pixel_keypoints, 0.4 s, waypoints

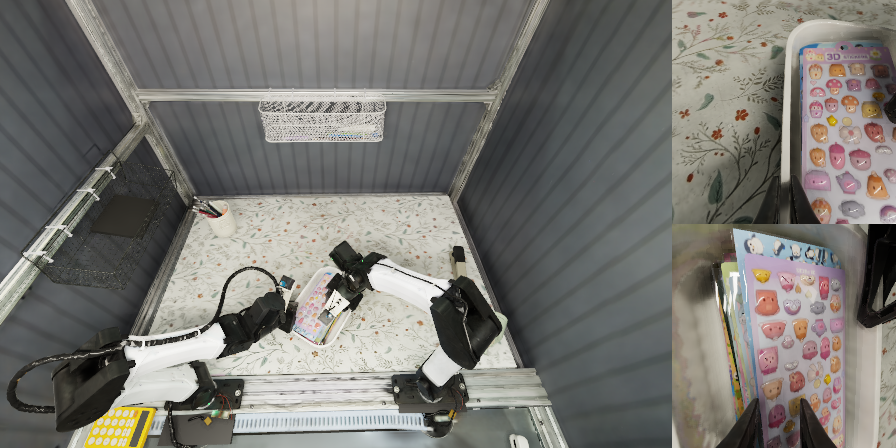R -12 241 835, -45 60 67, -75 -65 8, 30. L -129 248 844, 41 -8 91, 88 31 -37, 7. Camera 876, 0 -64 -77

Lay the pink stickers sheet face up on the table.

R513593512490611518485602507 L434644499462624500457620496
